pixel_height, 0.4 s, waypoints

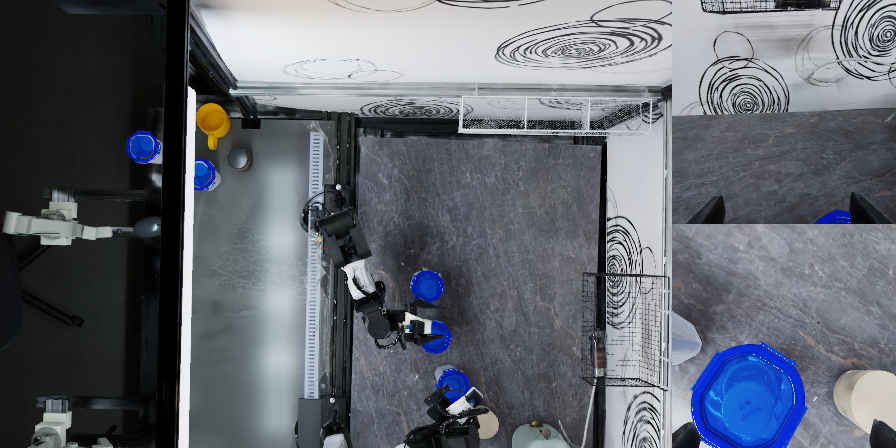R 298 1819 -428, 45 82 37, 72 -8 -69, 95. L 247 1814 -221, 100 6 -4, -4 2 -100, 74. Camera 2016, -1 100 2, 100 1 0

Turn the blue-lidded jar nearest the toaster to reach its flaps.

R451389196486478512500 L410363175500511499499
